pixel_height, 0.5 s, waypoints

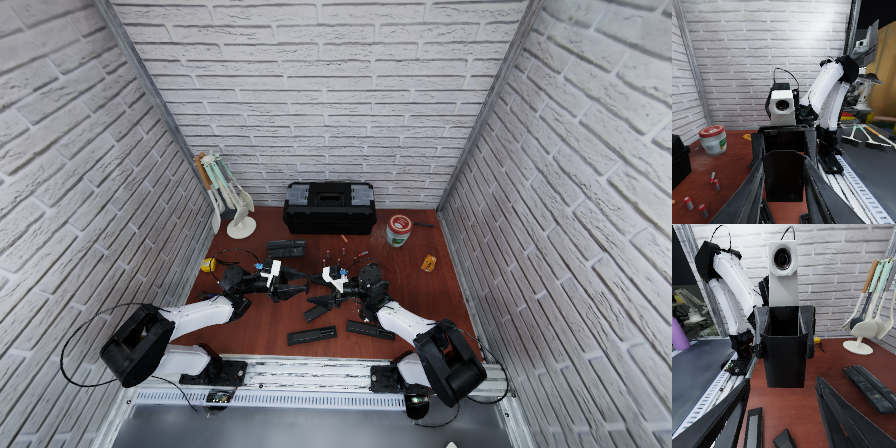R -77 696 316, -100 2 2, 2 3 100, 69. L -101 659 320, 99 -13 -3, -3 -1 -100, 39. Camera 932, 0 77 64, 100 1 0

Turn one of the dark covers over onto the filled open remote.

R309287239503503501502 L303282273500500500489
